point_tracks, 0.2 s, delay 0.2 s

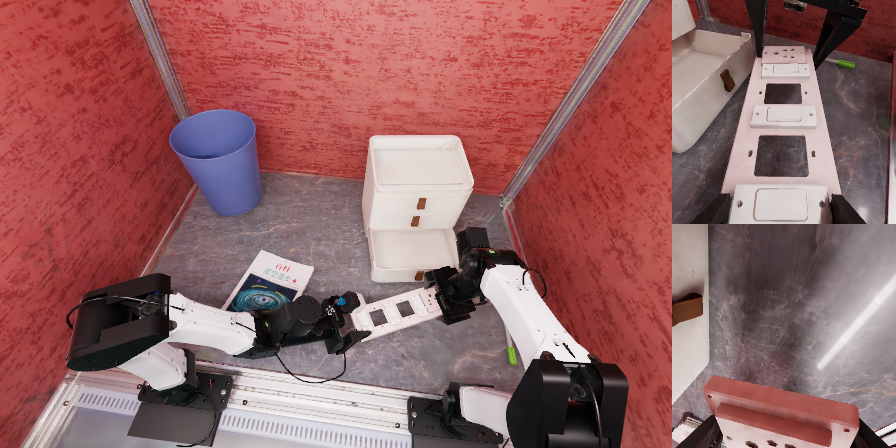R 242 191 754, -22 48 85, 29 86 -41, 70. L 57 226 713, 88 3 48, 31 72 -62, 56. Camera 821, 2 -62 -78
0: (462.4, 286.7, 0.652)
1: (427.0, 284.5, 0.772)
2: (442.6, 320.0, 0.735)
10: (313.6, 327.9, 0.655)
11: (366.8, 336.8, 0.689)
12: (354.9, 306.6, 0.736)

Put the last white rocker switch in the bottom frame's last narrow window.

0: (462.4, 286.6, 0.652)
1: (428.4, 287.5, 0.769)
2: (441.1, 316.5, 0.738)
10: (313.6, 327.8, 0.655)
11: (367.9, 339.5, 0.685)
12: (353.9, 304.2, 0.740)
